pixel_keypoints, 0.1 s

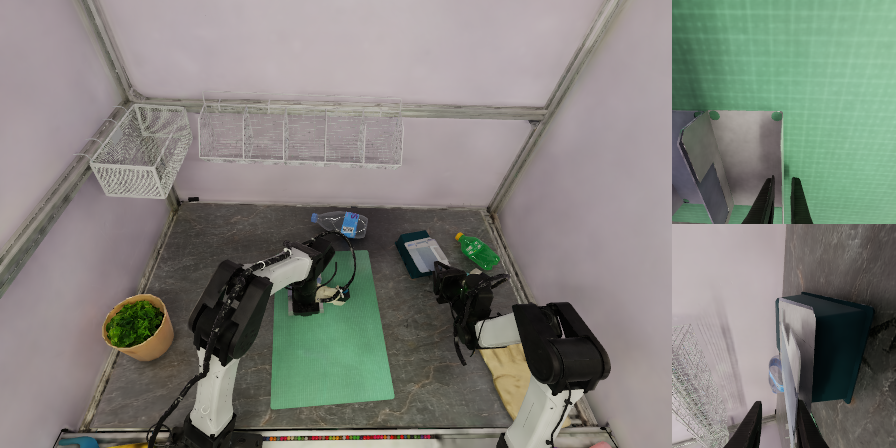R 293 127 966, -21 -54 82, 0 84 55, 25. L -84 238 922, -6 66 75, 11 75 -65, 10. Camera 881, 6 -66 -75

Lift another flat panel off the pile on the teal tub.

R622611499601563506600570492 L469598504470644495469620509
